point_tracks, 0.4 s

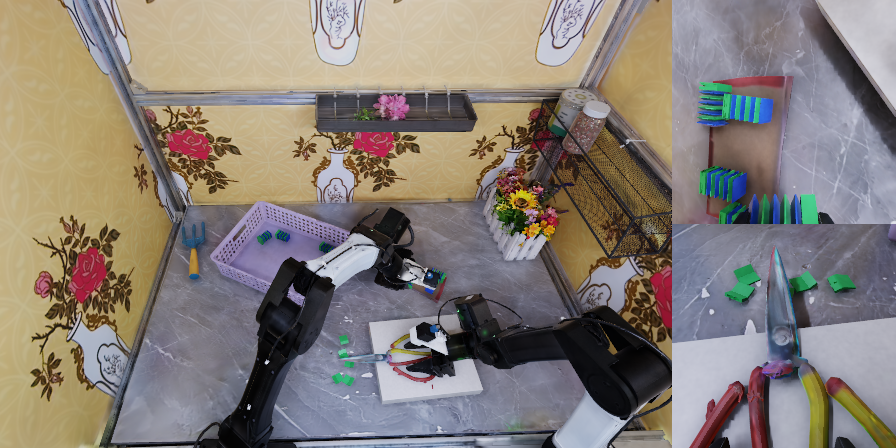R 176 312 887, -86 33 39, 3 -73 69, 50. L 182 142 965, 53 47 71, -42 87 -26, 31. Camera 910, 0 -67 -74
0: (461.5, 346.1, 0.841)
1: (412.7, 371.7, 0.863)
2: (409.4, 342.7, 0.912)
10: (386.7, 261.0, 0.880)
11: (403.4, 288.8, 0.958)
12: (410.8, 270.7, 0.971)

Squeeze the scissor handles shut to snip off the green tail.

0: (461.2, 345.0, 0.840)
1: (412.1, 370.1, 0.862)
2: (408.8, 341.0, 0.909)
10: (405.0, 256.6, 0.907)
11: (408.8, 280.8, 1.002)
12: (417.6, 266.1, 1.012)
